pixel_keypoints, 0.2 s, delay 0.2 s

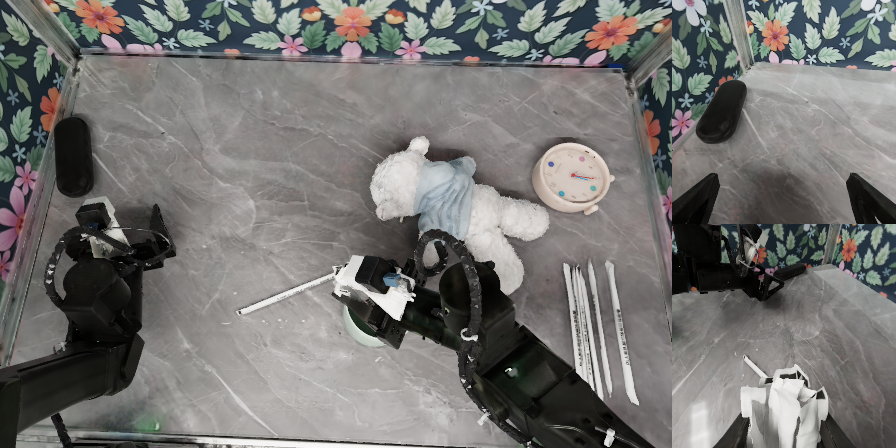R 16 80 588, -83 -25 50, 43 -86 29, 39. L -341 -10 712, -22 -79 57, 97 -19 12, 96. Camera 762, -1 -31 -95

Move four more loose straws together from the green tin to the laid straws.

R596636497505613499519565494 L287586500
